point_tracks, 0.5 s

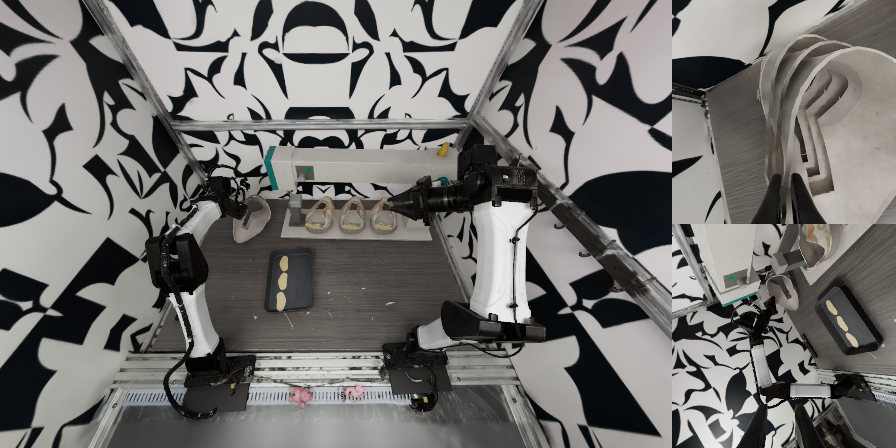R 147 -52 526, -77 2 64, 30 90 33, 17. L -424 -65 909, -13 1 99, 88 47 11, 6. Camera 802, 1 -62 -78
0: (446.3, 198.6, 0.450)
1: (392.3, 196.6, 0.520)
2: (395.4, 210.2, 0.532)
10: (228.8, 206.7, 0.790)
11: (242.1, 210.6, 0.911)
12: (236.6, 207.9, 0.908)

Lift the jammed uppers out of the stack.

0: (446.3, 198.6, 0.450)
1: (392.4, 196.7, 0.520)
2: (395.4, 210.1, 0.532)
10: (228.5, 207.3, 0.765)
11: (241.4, 211.4, 0.885)
12: (237.1, 209.2, 0.883)
